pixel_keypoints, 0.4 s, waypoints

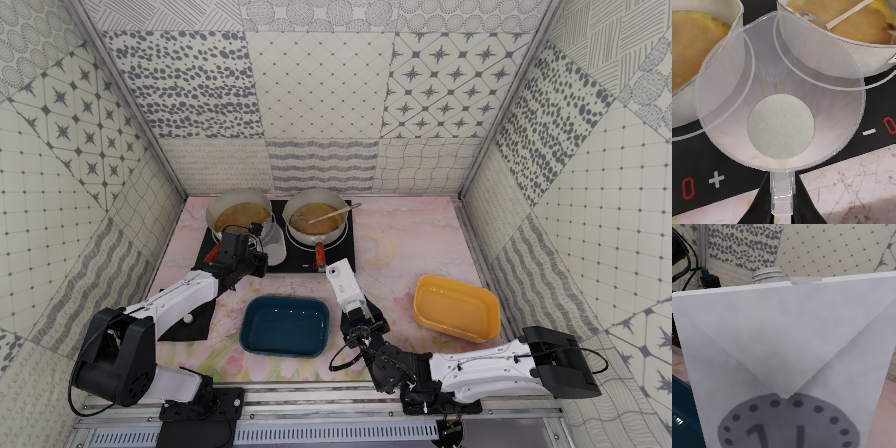R 43 188 707, -33 -72 61, 91 -42 1, 50. L -229 104 907, 19 -7 98, 96 21 -17, 13. Camera 890, 1 -63 -78

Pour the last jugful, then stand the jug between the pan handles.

R538689500513620500523613500 L407564501428554502423551500
